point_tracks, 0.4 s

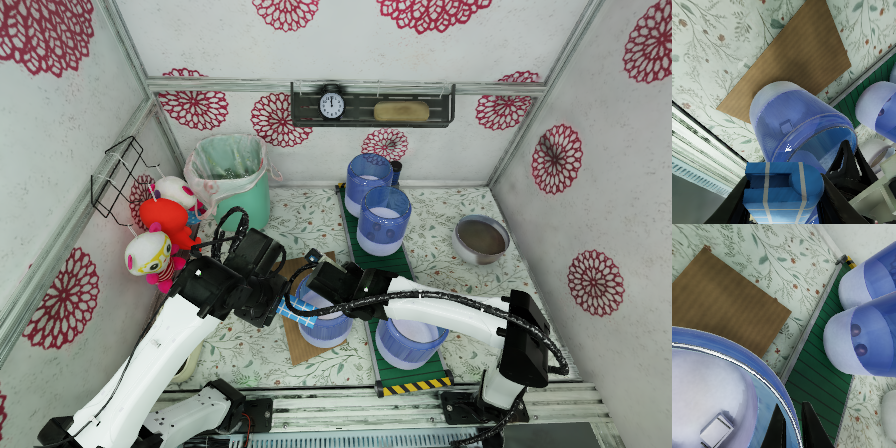R 16 130 795, -11 -13 99, 67 -74 -2, 10. L -126 163 670, 20 33 92, 42 -88 22, 44. Camera 888, 2 -62 -78
0: (349.2, 291.6, 0.676)
1: (338.3, 279.8, 0.795)
2: (346.2, 271.1, 0.794)
10: (251.2, 293.3, 0.560)
11: (283.7, 286.5, 0.678)
12: (269.7, 314.8, 0.663)

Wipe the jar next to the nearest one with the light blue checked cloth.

0: (348.0, 292.2, 0.681)
1: (337.9, 279.5, 0.799)
2: (343.3, 273.7, 0.799)
10: (258.9, 299.8, 0.562)
11: (285.1, 296.9, 0.677)
12: (281.3, 305.8, 0.674)
